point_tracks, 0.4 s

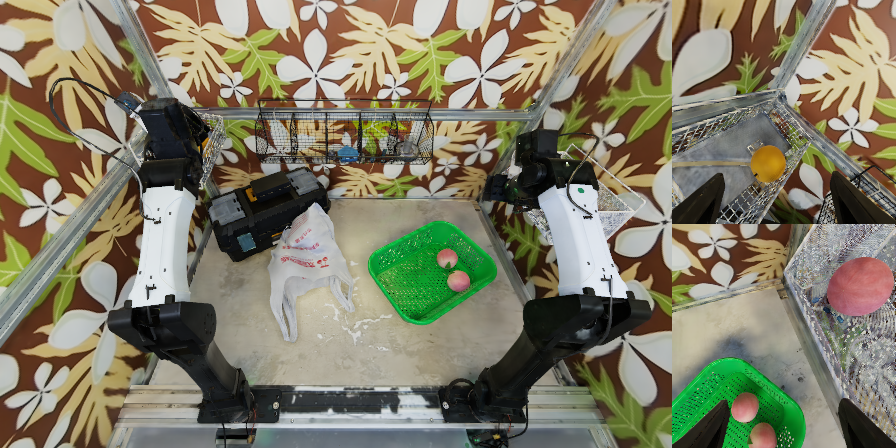R 460 -76 683, 34 5 94, 92 19 -34, 78. L -378 -225 597, -51 -57 65, 72 -69 -4, 76. Camera 802, 0 -63 -77
0: (521.6, 187.7, 0.571)
1: (485.8, 193.2, 0.700)
2: (527.6, 198.8, 0.666)
10: (182.0, 147.4, 0.520)
11: (190.1, 114.0, 0.595)
12: (162.1, 142.9, 0.599)

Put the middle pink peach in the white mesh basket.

0: (494.9, 199.4, 0.591)
1: (466.7, 206.9, 0.720)
2: (506.8, 213.6, 0.681)
10: (181.9, 147.4, 0.520)
11: (190.1, 114.0, 0.595)
12: (162.1, 143.0, 0.599)
